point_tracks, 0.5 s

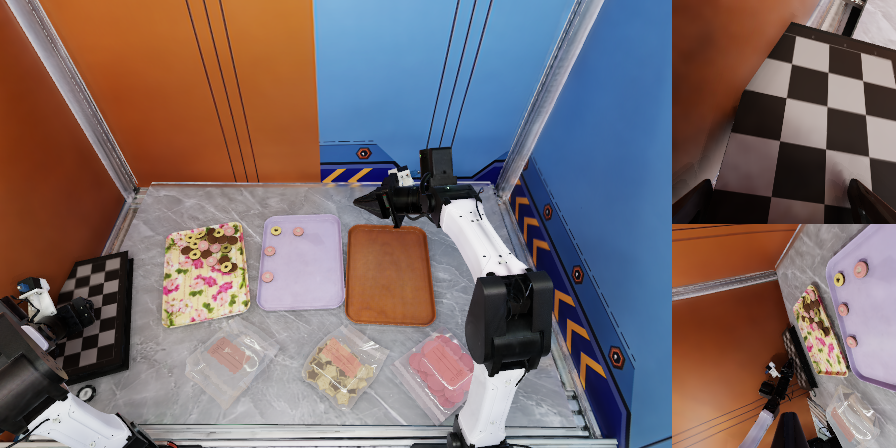R 53 -48 853, -87 0 50, 33 77 55, 0. L -623 210 917, -20 -12 97, 90 -42 13, 88. Camera 881, -1 -64 -77
0: (413.4, 200.2, 0.793)
1: (359.0, 198.4, 0.848)
2: (361.7, 205.7, 0.859)
10: (43.9, 333.8, 0.801)
11: (93.1, 303.2, 0.925)
12: (47.7, 324.1, 0.910)

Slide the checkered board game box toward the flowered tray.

0: (413.4, 200.1, 0.793)
1: (359.0, 198.4, 0.848)
2: (361.6, 205.7, 0.859)
10: (55.6, 332.3, 0.804)
11: (105.3, 302.4, 0.927)
12: (61.1, 322.8, 0.917)
